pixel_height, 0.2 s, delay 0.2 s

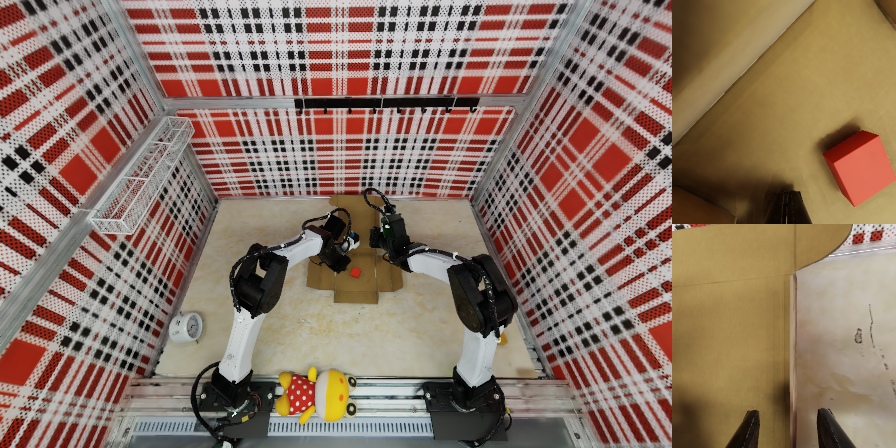R 142 780 601, -20 57 80, 97 23 8, 32. L 17 866 505, 37 92 9, 65 -19 -73, 0. Camera 882, -1 77 63, 100 1 0

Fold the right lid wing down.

R378231106499497506502 L339274000493499508500
